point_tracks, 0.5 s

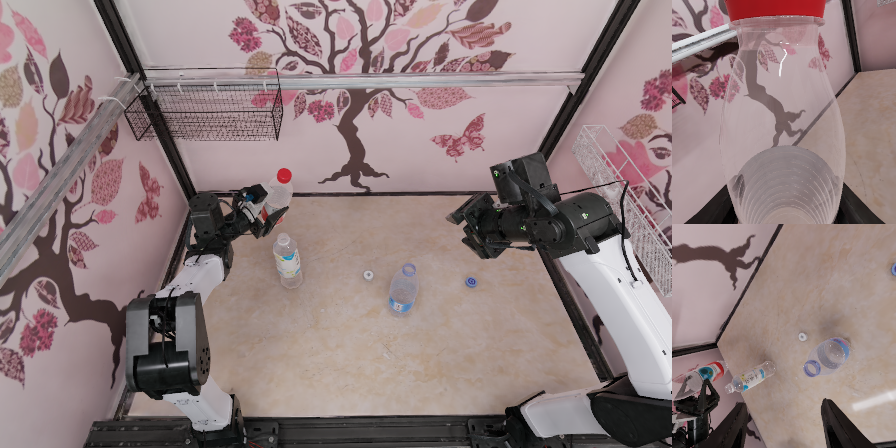R 244 7 683, -27 5 96, 59 80 13, 55. L -148 -57 848, 68 -50 53, 65 75 -12, 60. Camera 874, -1 -65 -76
0: (506.0, 224.9, 0.567)
1: (449.9, 212.4, 0.678)
2: (470.9, 242.9, 0.688)
10: (234.0, 225.5, 0.784)
11: (285.5, 212.8, 0.843)
12: (264.9, 188.4, 0.853)

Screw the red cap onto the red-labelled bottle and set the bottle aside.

0: (509.5, 227.2, 0.563)
1: (447.6, 225.1, 0.671)
2: (481.0, 233.3, 0.688)
10: (224.7, 235.7, 0.852)
11: (267.9, 215.1, 0.908)
12: (257.7, 206.1, 0.921)
